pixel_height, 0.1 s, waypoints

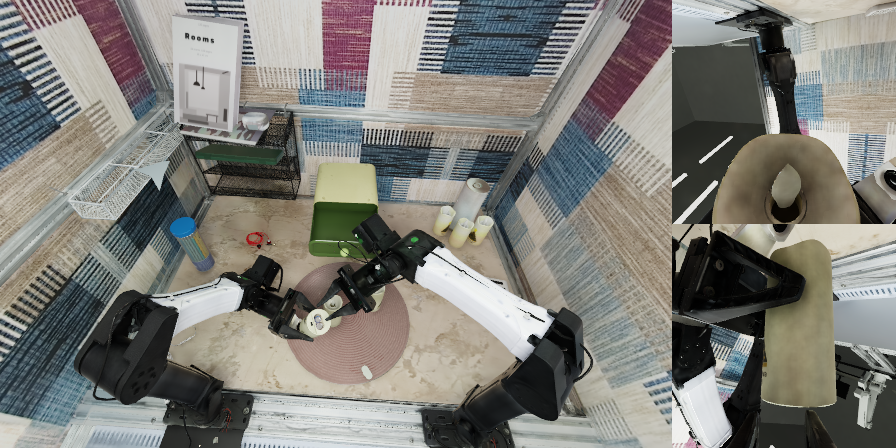R -10 567 262, -77 55 -33, 58 37 -73, 30. L -43 652 259, 92 6 -39, 40 -14 91, 52. Camera 817, 1 75 66, 100 -1 0

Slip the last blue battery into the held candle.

R334310258504496495508 L309350164500510501459
